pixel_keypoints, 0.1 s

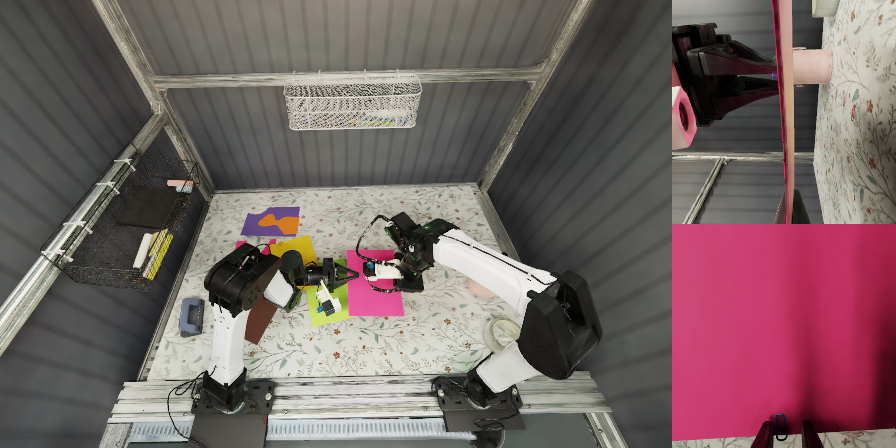R 175 171 749, -11 61 79, 6 -79 61, 18. L 53 150 787, 100 -2 -2, 3 62 78, 0. Camera 821, -3 -62 -79

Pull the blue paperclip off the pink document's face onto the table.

R578561497564604493562581500 L477577502518579498518576507
